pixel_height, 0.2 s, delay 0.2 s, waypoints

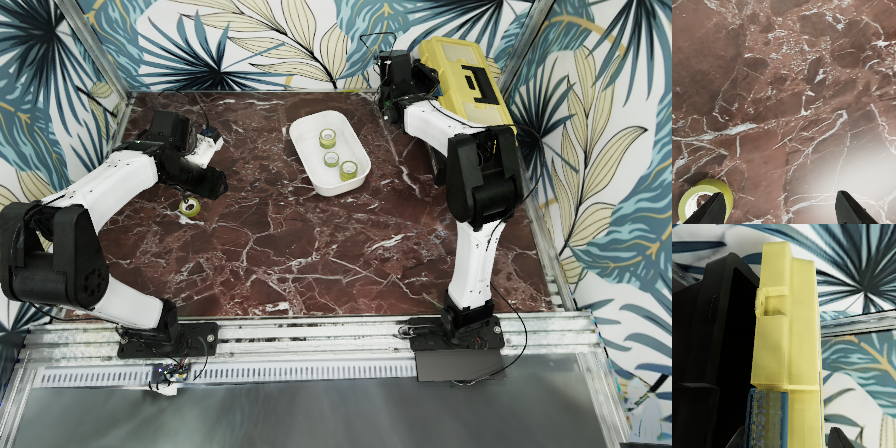R 227 632 729, 57 32 75, 42 -90 7, 42. L -281 739 503, 19 90 39, 92 -2 -38, 63. Camera 842, 1 88 47, 100 -1 0

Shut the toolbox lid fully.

R419096160500508497518 L190190093508470502501
